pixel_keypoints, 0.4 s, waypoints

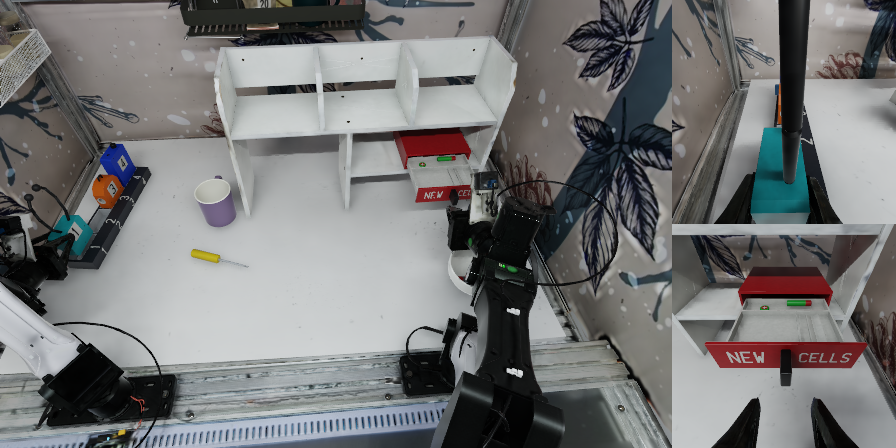R 248 -25 756, -10 -48 87, 99 -8 7, 37. L -587 31 806, 6 -64 77, 100 1 -8, 34. Camera 712, -1 -65 -76

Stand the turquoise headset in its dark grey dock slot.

R650529500610483500636480500 L190591510233528511225528508
